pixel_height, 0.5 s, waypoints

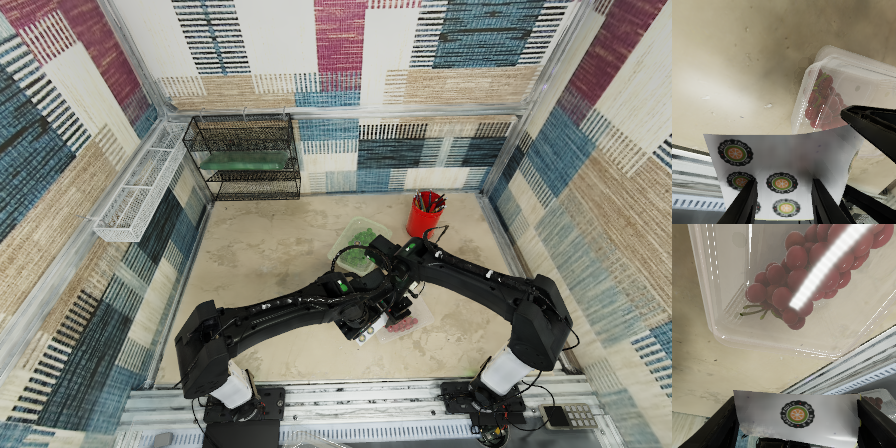R 102 753 302, -27 95 -18, 59 1 -80, 75. L 59 740 268, 26 96 12, 77 -28 58, 37. Camera 879, -1 78 63, 100 2 0

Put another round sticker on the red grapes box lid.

R379312126499500501490 L365323137500500499497
